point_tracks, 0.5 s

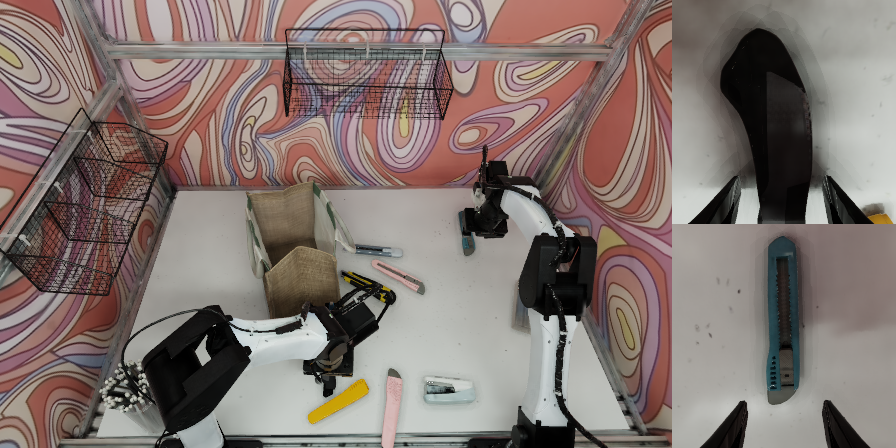R 376 27 1041, 2 42 91, 100 5 -4, 55. L -16 315 866, -1 51 86, 100 5 -1, 58. Camera 888, 0 -63 -77
0: (490.3, 214.4, 0.933)
1: (460.9, 233.3, 1.043)
2: (489.1, 234.9, 1.040)
10: (328.8, 352.6, 0.763)
11: (346.3, 365.1, 0.866)
12: (311.7, 363.3, 0.867)

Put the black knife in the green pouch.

0: (494.4, 207.7, 0.906)
1: (463.5, 226.4, 1.018)
2: (492.5, 228.0, 1.015)
10: (329.0, 352.3, 0.767)
11: (346.6, 364.4, 0.870)
12: (312.3, 362.5, 0.872)
